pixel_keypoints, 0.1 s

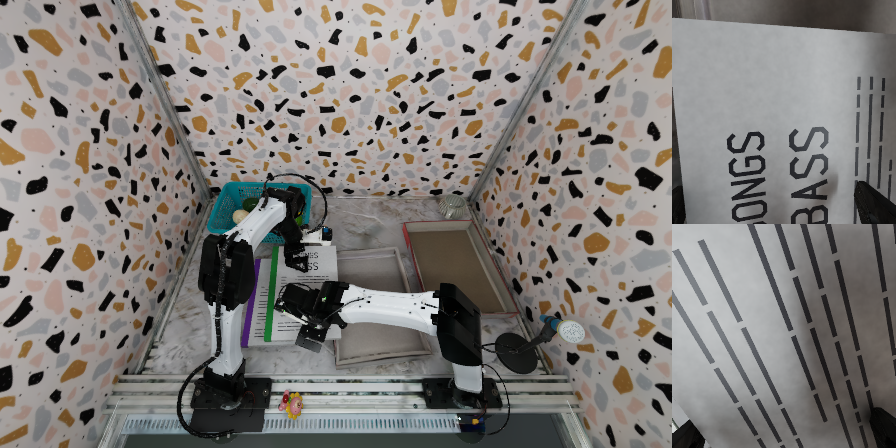R -61 274 780, -18 42 89, 31 -83 46, 104. L -98 104 892, 30 70 65, 5 67 -74, 105. Camera 862, 2 -65 -76

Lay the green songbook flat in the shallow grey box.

R501626481484663491498602481 L470510489485573476485535479
